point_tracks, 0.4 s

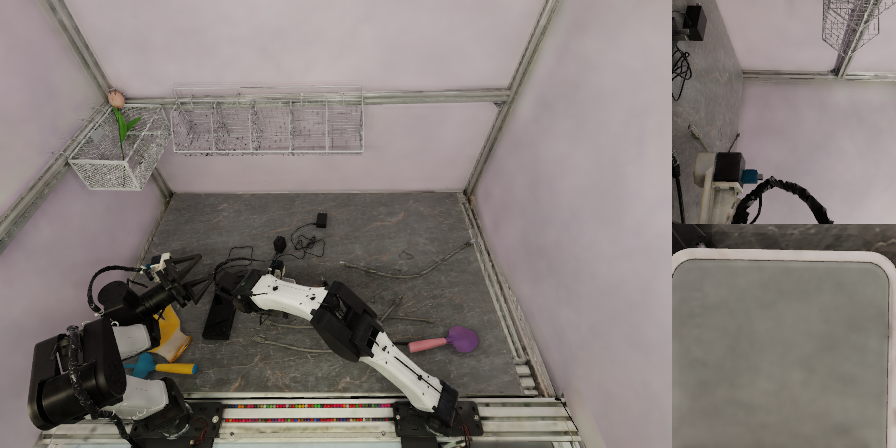R -174 230 930, 12 25 96, 98 15 -16, 69. L -341 117 808, 73 -53 43, -1 -64 -76, 92. Camera 878, -1 -64 -77
0: (262.8, 301.8, 0.815)
1: (262.5, 299.6, 0.937)
2: (291.2, 305.4, 0.923)
10: (156.2, 299.4, 0.757)
11: (194.4, 257.5, 0.765)
12: (209.2, 281.0, 0.851)

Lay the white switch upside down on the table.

0: (262.5, 300.3, 0.813)
1: (268.4, 300.2, 0.932)
2: (283.9, 303.4, 0.925)
10: (156.2, 299.3, 0.756)
11: (194.5, 257.4, 0.765)
12: (209.3, 281.0, 0.851)
